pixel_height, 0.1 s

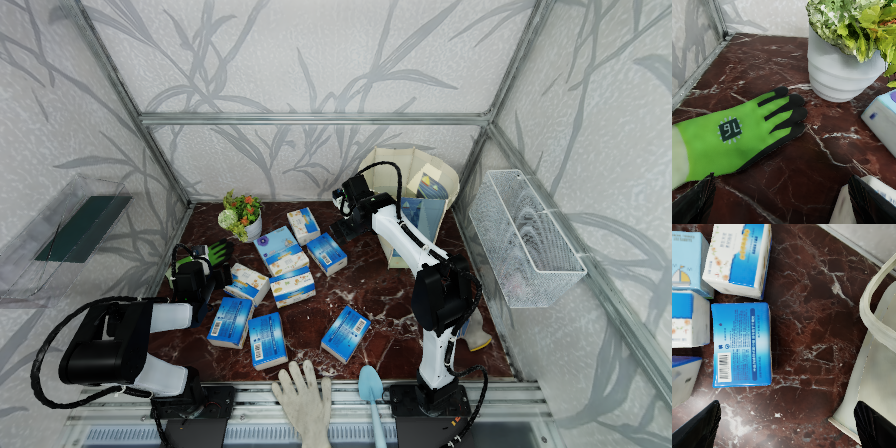R 45 687 563, -19 87 45, 84 -9 54, 95. L -402 798 490, -15 48 86, 98 0 18, 95. Camera 881, 0 76 65, 100 0 0

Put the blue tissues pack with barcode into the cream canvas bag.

R336233175479486496500
